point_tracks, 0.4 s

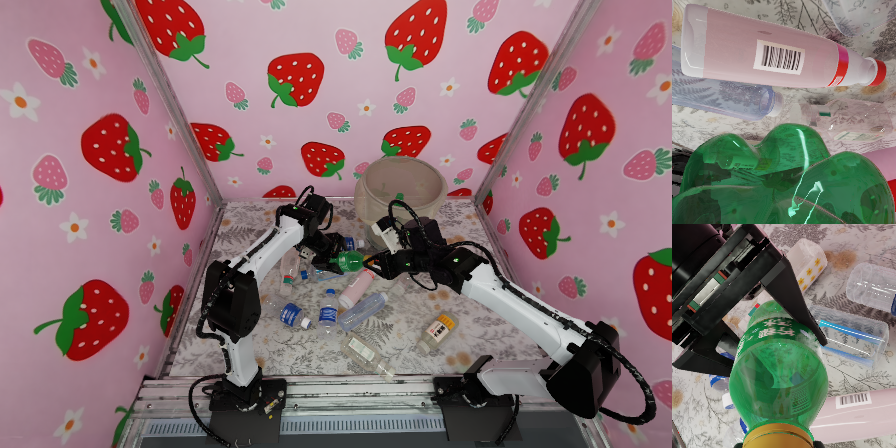R 95 103 738, -72 12 69, 66 -21 72, 29. L 19 117 815, 59 57 57, 31 -81 49, 57. Camera 883, -1 -64 -77
0: (410.9, 260.8, 0.656)
1: (365.6, 264.8, 0.721)
2: (375.8, 259.2, 0.756)
10: (317.1, 241.7, 0.747)
11: (346.1, 251.9, 0.834)
12: (338.5, 274.7, 0.796)

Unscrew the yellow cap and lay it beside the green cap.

0: (410.6, 261.2, 0.653)
1: (369.7, 267.7, 0.731)
2: (371.0, 256.0, 0.740)
10: (317.2, 241.9, 0.747)
11: (346.0, 253.1, 0.832)
12: (338.9, 274.0, 0.797)
